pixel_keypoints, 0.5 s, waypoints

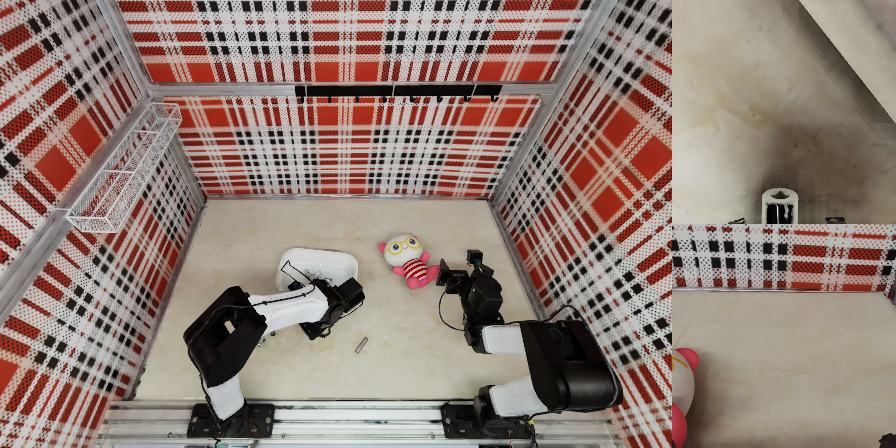R 360 115 906, 7 -61 79, 100 2 -7, 87. L -65 277 884, -25 39 89, 73 -52 44, 33. Camera 886, 0 -64 -77

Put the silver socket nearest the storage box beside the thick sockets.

R633607500 L485640512484638512468658509
